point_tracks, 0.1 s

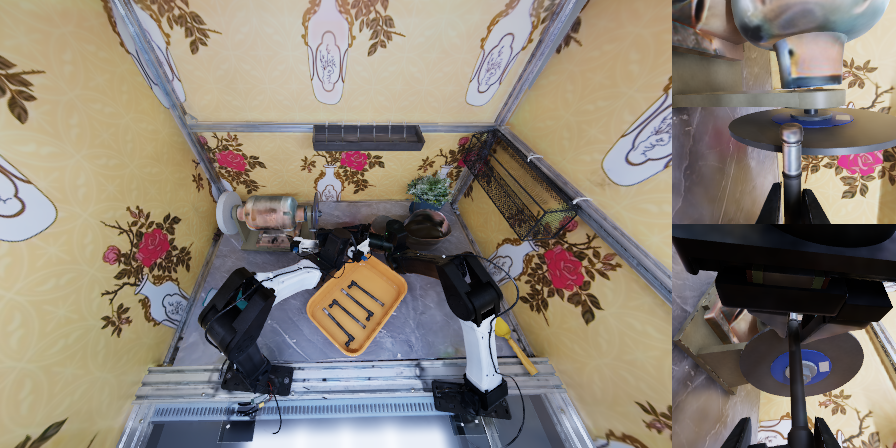R 34 37 804, -94 -21 27, 2 -82 -57, 36. L -53 29 791, -24 -47 85, 2 -88 -48, 10. Camera 796, 0 -64 -77
0: (377.3, 241.7, 0.772)
1: (344.8, 239.9, 0.820)
2: (345.6, 227.9, 0.788)
10: (328.6, 250.9, 0.689)
11: (321.5, 228.3, 0.784)
12: (321.6, 235.5, 0.798)

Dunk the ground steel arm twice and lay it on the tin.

0: (378.2, 241.8, 0.776)
1: (346.2, 236.5, 0.815)
2: (346.5, 232.2, 0.804)
10: (329.5, 250.9, 0.695)
11: (322.8, 229.6, 0.792)
12: (322.9, 234.3, 0.802)
